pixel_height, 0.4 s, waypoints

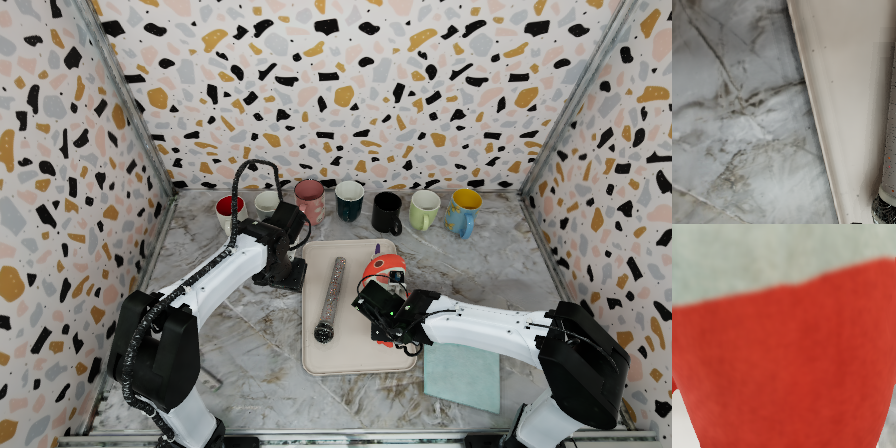R 137 809 374, 4 90 44, 100 -2 -7, 42. L -109 747 450, 4 97 24, 98 1 -19, 59. Camera 882, 1 77 64, 100 -1 0

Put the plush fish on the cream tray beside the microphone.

R382324055506504501458 L285282135500500500501
